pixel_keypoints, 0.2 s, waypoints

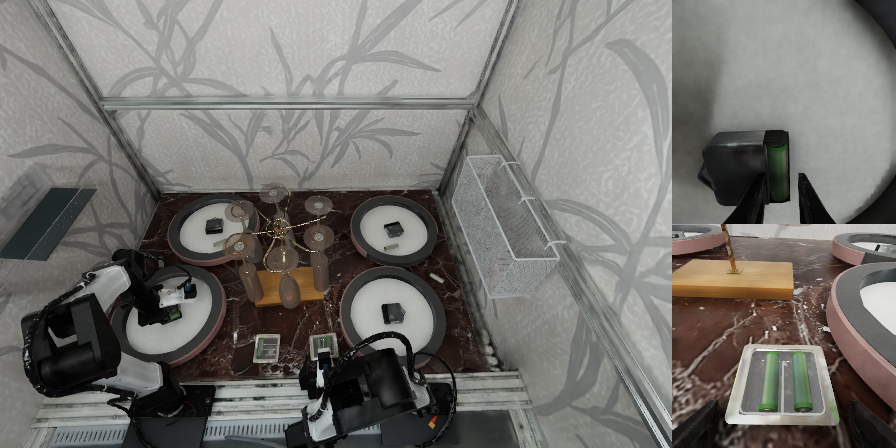R -30 370 840, -11 -50 86, 99 -10 7, 93. L -486 265 880, 6 62 78, 40 70 -59, 24. Camera 904, 1 -63 -78

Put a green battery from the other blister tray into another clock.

R493761464467705476511696477 L310610501335648499333624505
